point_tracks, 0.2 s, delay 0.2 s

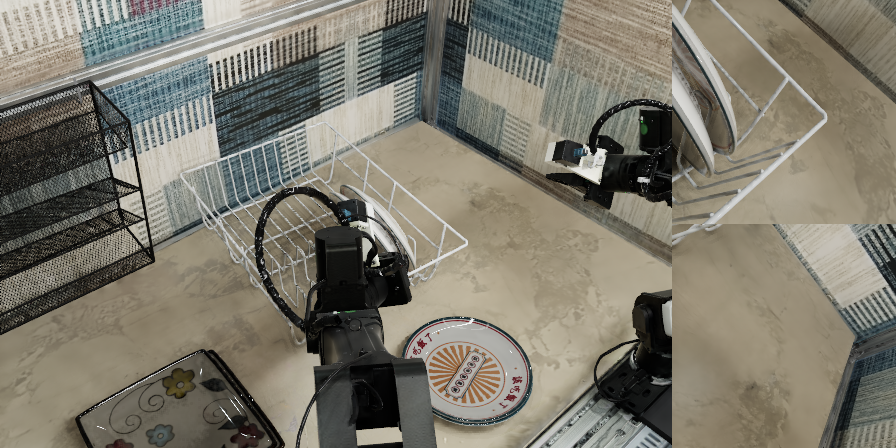R 357 -88 1133, -66 -11 75, 25 -97 8, 22. L 82 57 1006, 45 -29 85, 84 -18 -51, 28. Camera 910, 1 -75 -66
0: (628.8, 173.9, 1.044)
1: (554.0, 182.1, 1.131)
2: (559.8, 157.2, 1.135)
10: (358.1, 294.8, 0.905)
11: (408.5, 261.0, 0.994)
12: (378.7, 266.1, 1.019)

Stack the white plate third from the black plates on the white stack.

0: (628.9, 173.9, 1.044)
1: (553.9, 182.2, 1.131)
2: (559.9, 156.9, 1.135)
10: (353.1, 268.4, 0.930)
11: (385.5, 228.0, 1.028)
12: (361.6, 246.1, 1.048)
